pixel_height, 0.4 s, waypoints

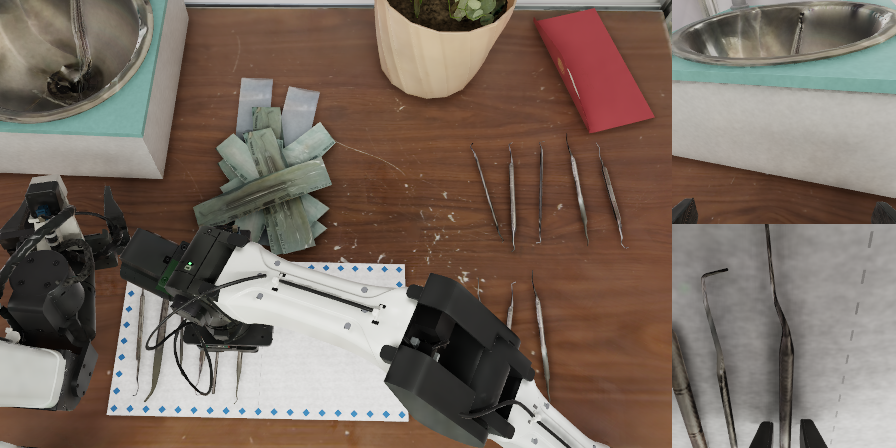R -114 828 198, 1 100 -1, 100 -1 -2, 16. L -331 753 354, -23 21 95, 97 10 21, 92. Camera 850, 1 92 40, 100 -1 0

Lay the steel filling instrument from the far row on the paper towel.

R251320063500499500499 L069202097
